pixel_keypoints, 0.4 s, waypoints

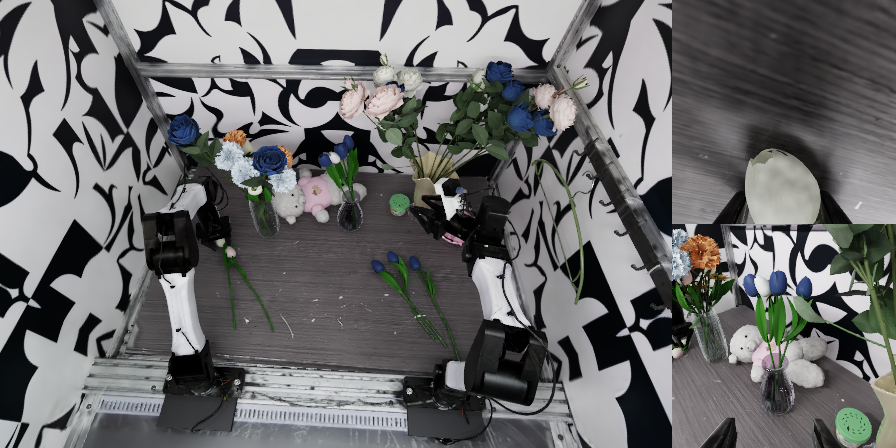R 212 -49 888, -70 -47 54, 71 -58 41, 42. L -370 68 1140, 6 69 72, 95 -26 17, 38. Camera 997, 0 -57 -83

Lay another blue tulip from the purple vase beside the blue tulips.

R553486537517454556539434533 L352489394389511406369524425
